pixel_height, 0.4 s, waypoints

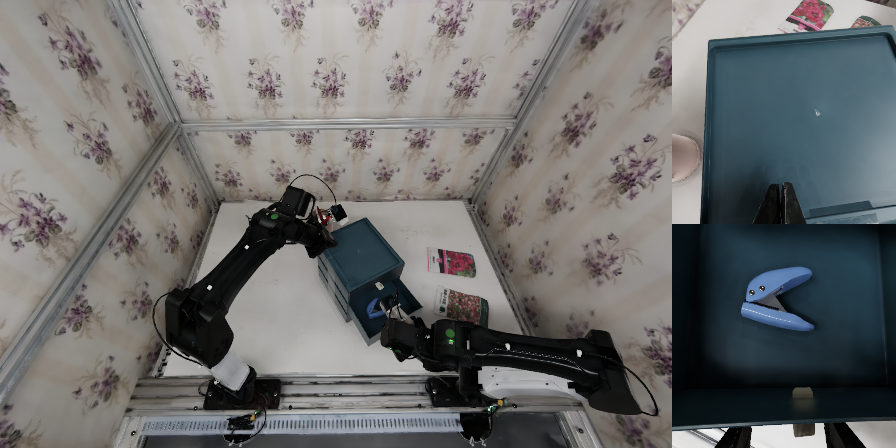R 161 763 263, -18 84 51, 86 -12 50, 43. L -12 640 470, 65 72 26, 38 -1 -92, 0. Camera 889, 0 76 65, 100 0 0

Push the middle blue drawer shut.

R387315135529498516501 L333243250500500500500
